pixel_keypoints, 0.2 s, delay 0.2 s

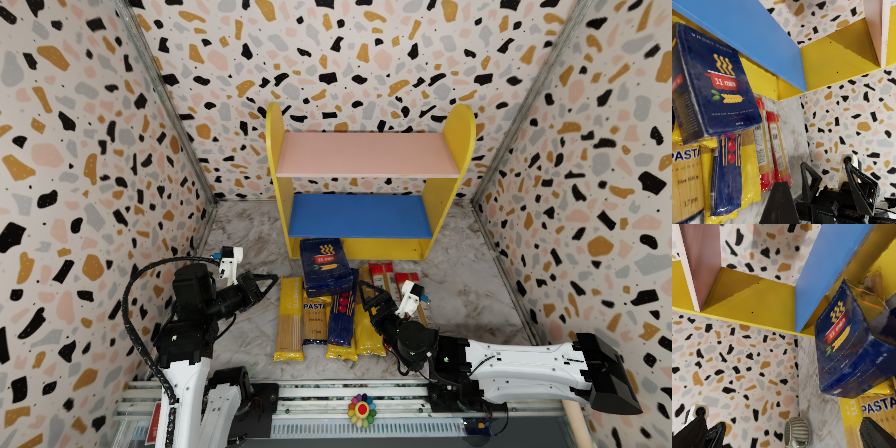R 76 173 694, -49 -58 65, 27 61 75, 94. L -150 132 667, 69 -28 67, 51 -47 -72, 0. Camera 880, 1 -65 -76

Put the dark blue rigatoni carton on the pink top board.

R533653625510581641513621613 L390616500
